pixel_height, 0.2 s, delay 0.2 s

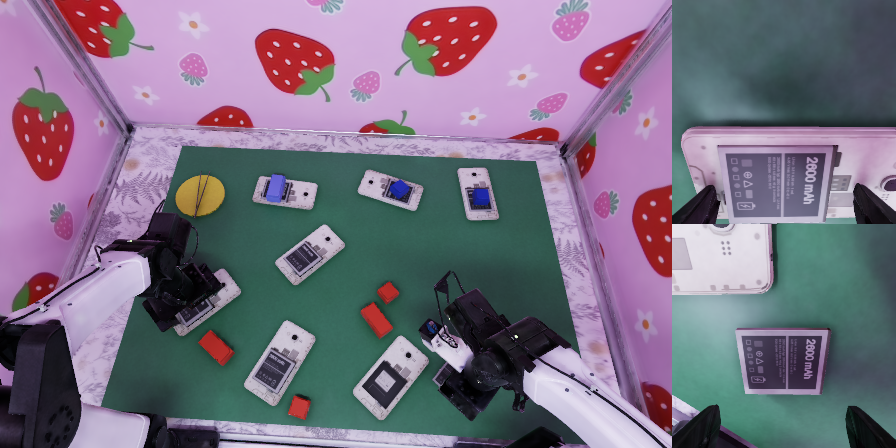R 232 756 96, 1 100 -2, 69 1 72, 81. L -289 780 244, 1 100 2, 76 -2 65, 85. Camera 805, 0 88 48, 100 0 0

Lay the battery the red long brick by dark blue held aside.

R428345097500516500475 L195308018497500501462
